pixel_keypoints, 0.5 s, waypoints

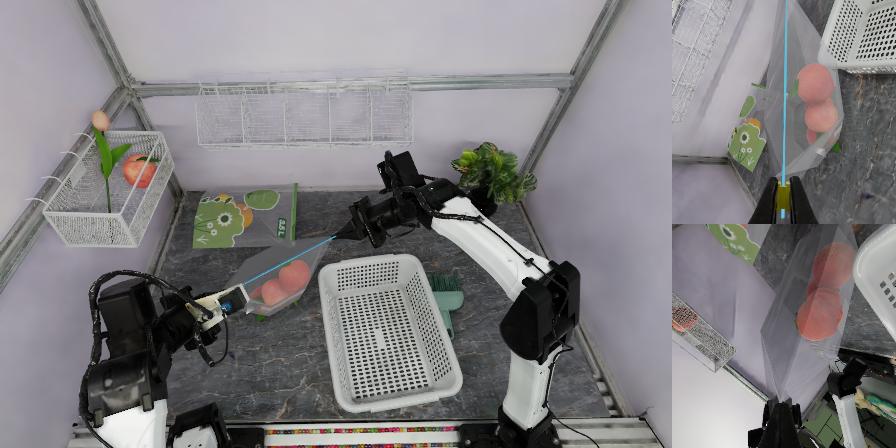R 3 23 767, -85 35 40, 42 90 10, 2. L -215 136 665, 35 -26 90, 42 90 10, 7. Camera 875, -1 -64 -77

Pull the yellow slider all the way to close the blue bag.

R552486501500511502503521501 L335661489386617492382603493
